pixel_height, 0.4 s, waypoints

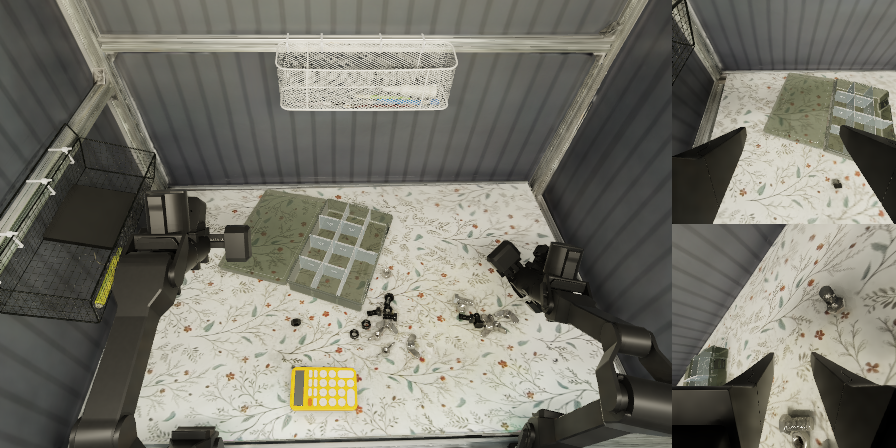R 398 795 516, -17 61 77, 68 64 -36, 33. L -242 595 459, 0 65 76, 100 -1 1, 86. Camera 887, 0 77 63, 100 0 0

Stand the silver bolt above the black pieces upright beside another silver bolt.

R492279060454531541499 L209236292500500500501
